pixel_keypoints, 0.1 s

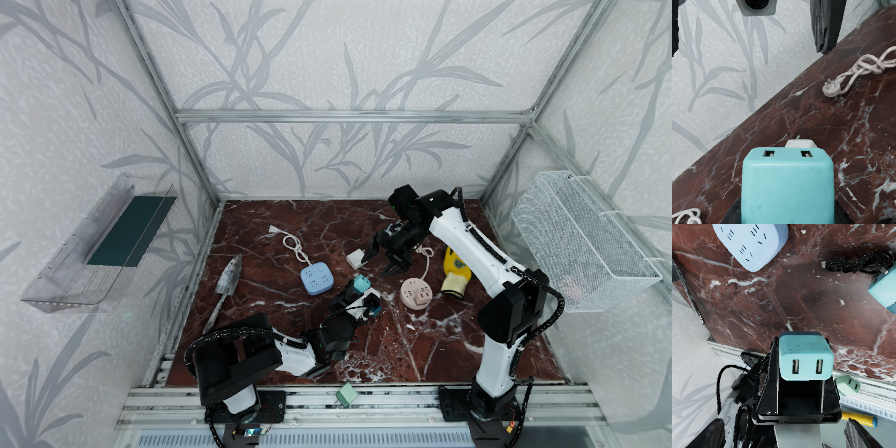R 103 113 737, -58 66 48, 80 57 19, 65. L 59 184 782, 34 -65 68, 77 61 19, 40. Camera 864, 1 -63 -78

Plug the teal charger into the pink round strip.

R568523506524552503551580503 L508650486528598477516585482
